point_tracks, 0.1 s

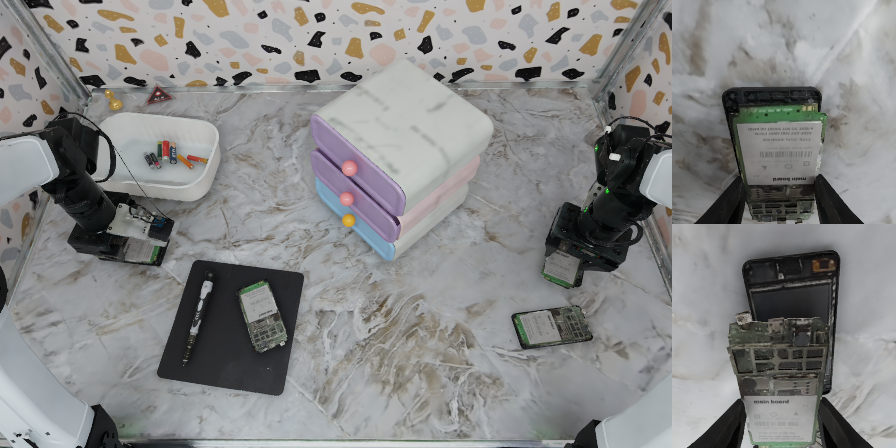R 381 54 715, 1 50 87, 87 42 -26, 50. L -372 34 760, 1 51 86, -13 85 -51, 50. Camera 697, -2 -50 -87
0: (605.1, 219.6, 0.611)
1: (545.8, 247.3, 0.724)
2: (588.5, 266.1, 0.706)
10: (89.1, 206.2, 0.656)
11: (115.7, 261.5, 0.742)
12: (130.7, 226.5, 0.777)

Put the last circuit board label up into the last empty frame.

0: (613.3, 223.3, 0.618)
1: (565.2, 254.9, 0.726)
2: (582.9, 261.2, 0.720)
10: (92.4, 206.7, 0.661)
11: (123.1, 250.5, 0.757)
12: (128.9, 236.6, 0.771)
